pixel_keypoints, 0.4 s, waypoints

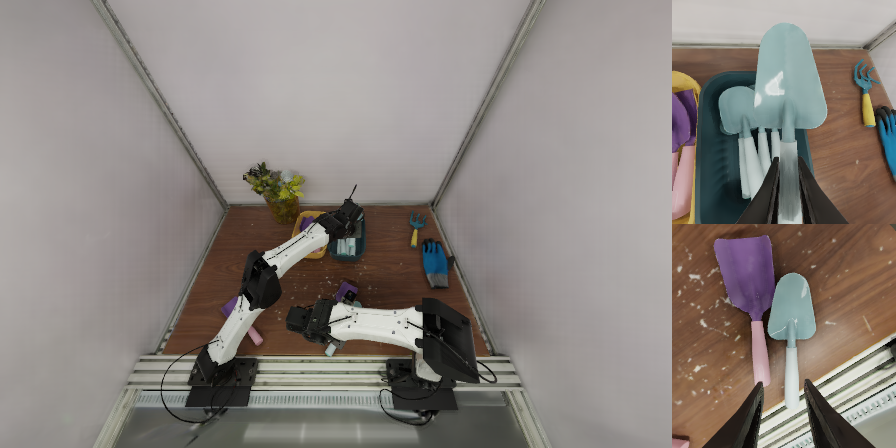R 3 335 657, 16 43 89, 82 44 -36, 45. L 71 21 844, 32 3 95, 95 0 -32, 19. Camera 800, -2 -64 -77

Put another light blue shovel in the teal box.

R496657499495644502513666494 L509506518520508519514508512
